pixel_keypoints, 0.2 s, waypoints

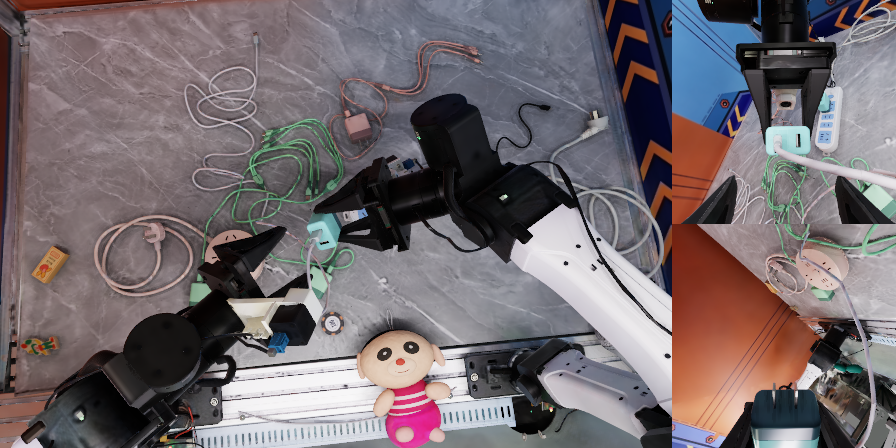R -5 -4 553, -89 25 38, 41 80 44, 39. L -56 41 512, 65 -59 48, 39 80 45, 70. Camera 768, 0 -18 -98

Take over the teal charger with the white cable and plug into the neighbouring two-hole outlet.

R585457499492487517499505485 L387648506481588508447497505
